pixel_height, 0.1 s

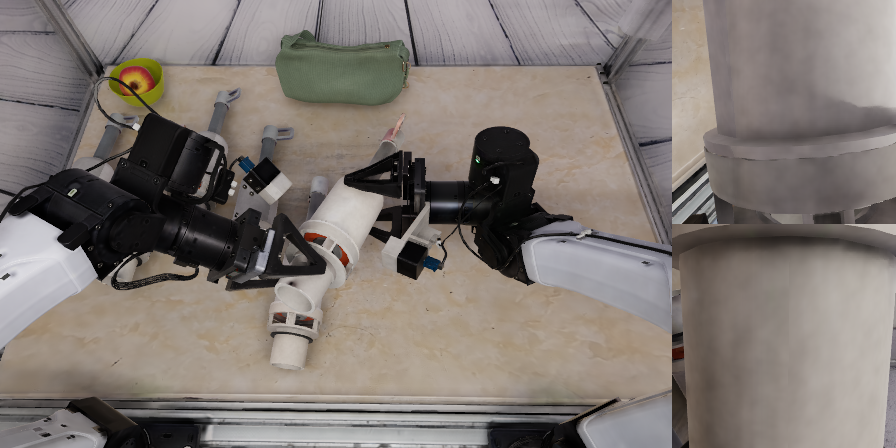R 22 497 296, -99 12 9, -9 -96 27, 70. L -52 472 187, 83 54 -13, 52 -84 -15, 75. Camera 695, -1 88 47, 100 1 0

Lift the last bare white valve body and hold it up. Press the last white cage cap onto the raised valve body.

R359199194499504499484 L277273233495501500511
